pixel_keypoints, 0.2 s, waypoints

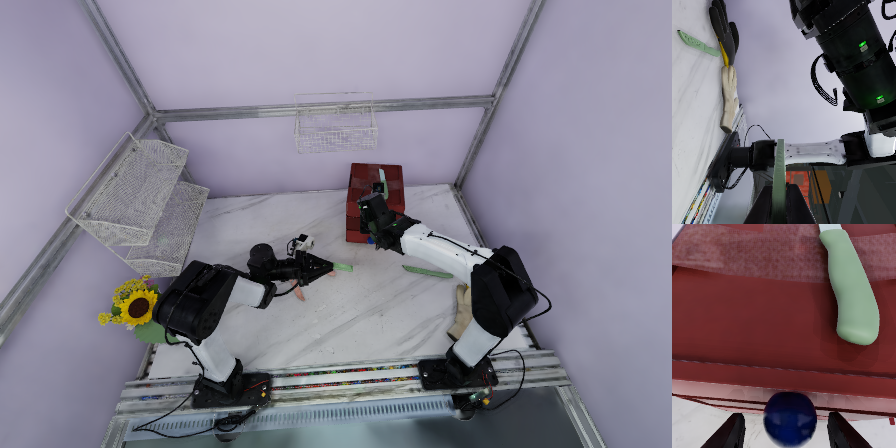R 125 -25 864, 4 -26 96, 100 0 -4, 49. L -21 122 763, 100 -6 2, -3 -65 -76, 6. Camera 847, -2 -63 -78

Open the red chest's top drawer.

R543500510526486508550485509 L451568500492561504493566496
